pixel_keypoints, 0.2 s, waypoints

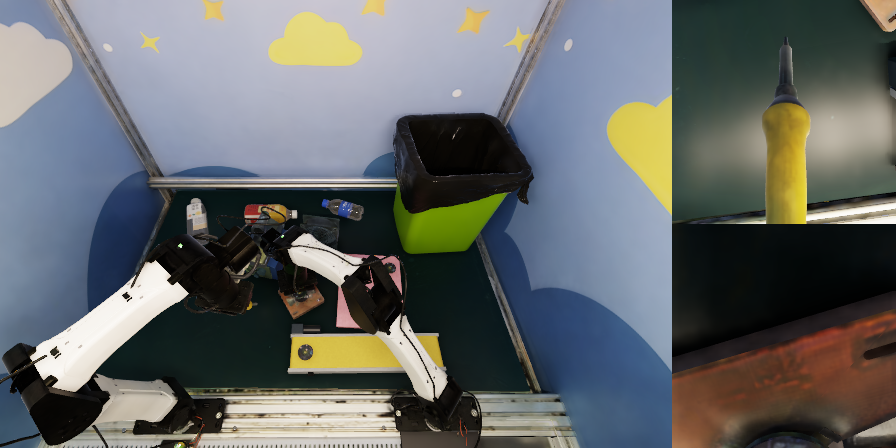R -108 202 924, 0 64 76, 97 -20 17, 39. L -226 186 705, 1 52 85, 99 14 -10, 14. Camera 879, 1 -64 -77

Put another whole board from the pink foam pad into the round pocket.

R462572491457606493474602491 L384595500405623501397621499
